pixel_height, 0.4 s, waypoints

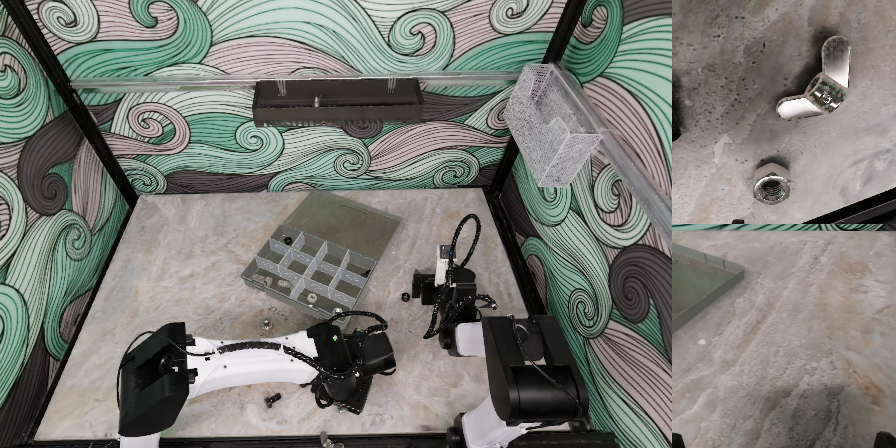R 233 805 522, 0 44 90, 100 -1 0, 93. L 8 824 240, 11 99 3, 92 -9 -38, 47. Camera 881, -1 76 65, 100 2 0

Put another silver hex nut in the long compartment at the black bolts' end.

R436273076500500500500 L342405015496503512500
